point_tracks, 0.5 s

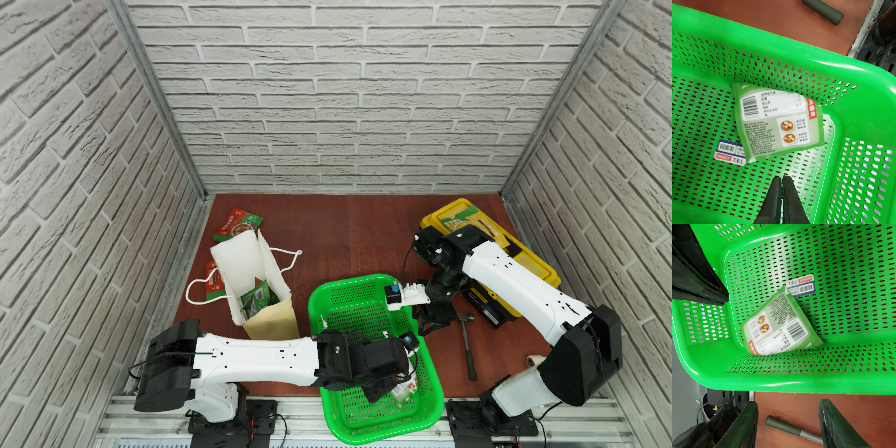R 194 229 736, -28 81 51, -6 -54 84, 42. L 109 330 710, 47 39 79, 46 66 -60, 0. Camera 883, 0 -63 -78
0: (443.1, 285.8, 0.675)
1: (423.7, 333.9, 0.711)
2: (416.2, 312.5, 0.762)
10: (363.0, 370.2, 0.615)
11: (387.1, 376.1, 0.704)
12: (382.1, 367.7, 0.716)

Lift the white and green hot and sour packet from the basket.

0: (418.0, 292.2, 0.710)
1: (411.5, 342.2, 0.735)
2: (400.9, 323.5, 0.787)
10: (394.6, 377.9, 0.632)
11: (413.8, 379.9, 0.723)
12: (408.5, 371.7, 0.735)
